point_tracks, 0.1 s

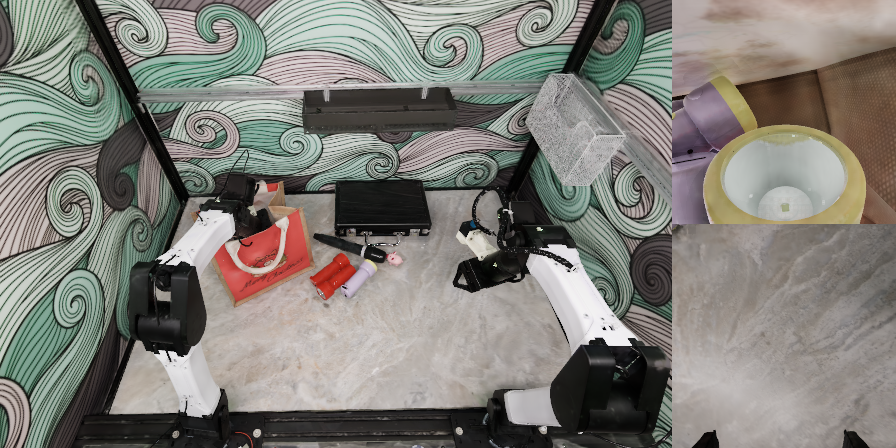R 305 128 820, -27 40 88, 91 -18 36, 58. L -200 26 967, 13 20 97, 91 -41 -4, 34. Camera 879, -3 -66 -75
0: (503.6, 263.9, 0.715)
1: (454.7, 283.5, 0.806)
2: (481.0, 275.6, 0.834)
10: (246.0, 224.9, 0.850)
11: (271.5, 229.4, 0.966)
12: (253.6, 237.5, 0.968)

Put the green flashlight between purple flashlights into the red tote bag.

0: (503.5, 263.9, 0.715)
1: (454.5, 283.6, 0.806)
2: (481.0, 275.6, 0.834)
10: (250.8, 225.0, 0.867)
11: (274.5, 231.7, 0.981)
12: (262.3, 237.3, 0.983)
